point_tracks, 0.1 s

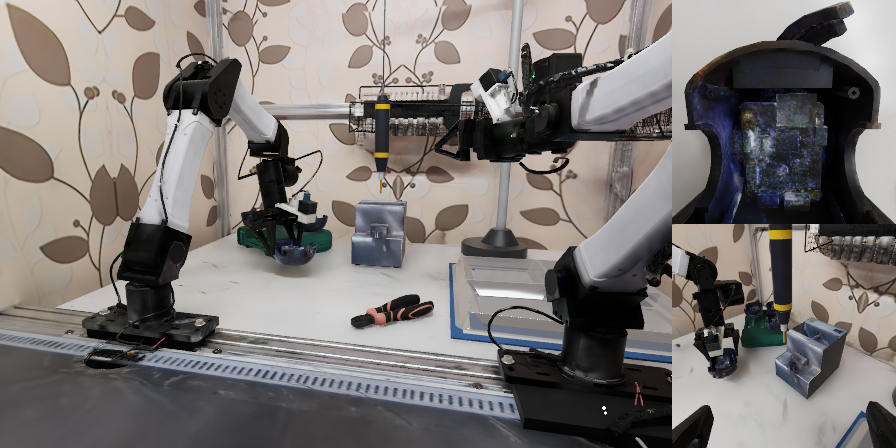R 226 -138 737, -53 -2 85, 85 -8 53, 97. L -120 50 939, 19 98 1, -62 13 -77, 76. Camera 287, 0 -98 -18
0: (522.3, 136.3, 0.635)
1: (438.0, 146.4, 0.706)
2: (482.5, 147.9, 0.768)
10: (273.7, 194.5, 0.938)
11: (268.2, 249.5, 0.902)
12: (298.3, 242.4, 0.976)

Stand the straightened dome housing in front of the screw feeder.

0: (522.2, 136.4, 0.635)
1: (437.9, 146.5, 0.706)
2: (482.5, 148.0, 0.768)
10: (273.6, 192.7, 0.936)
11: (270.6, 247.2, 0.906)
12: (296.3, 241.1, 0.969)
